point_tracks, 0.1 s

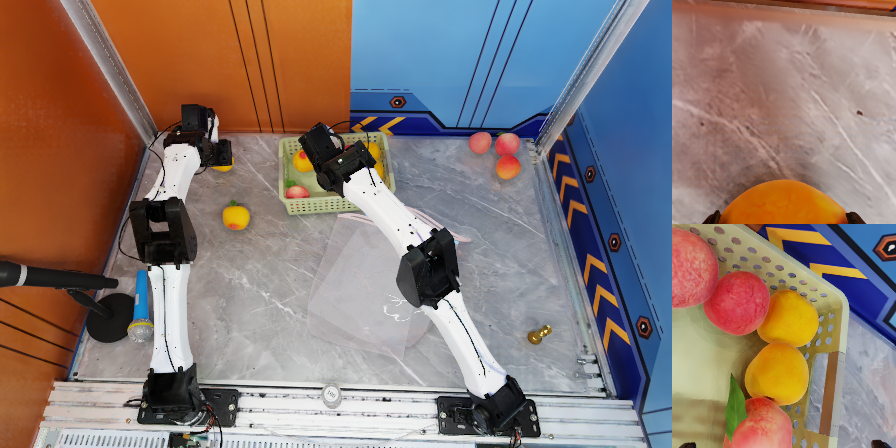R 43 -148 1000, 29 -28 92, 76 -51 -40, 77. L -324 -189 1152, 4 -6 100, 100 -6 -5, 54. Camera 933, -1 -51 -86
0: (339.8, 171.1, 0.891)
1: (338.3, 174.2, 1.020)
2: (369.2, 151.4, 0.981)
10: (204.7, 151.3, 1.032)
11: (233.2, 155.6, 1.150)
12: (207.2, 157.3, 1.154)

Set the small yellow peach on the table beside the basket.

0: (339.8, 171.9, 0.893)
1: (338.2, 175.2, 1.022)
2: (369.3, 152.2, 0.984)
10: (199.7, 151.0, 1.034)
11: (225.1, 155.0, 1.155)
12: (200.1, 156.5, 1.153)
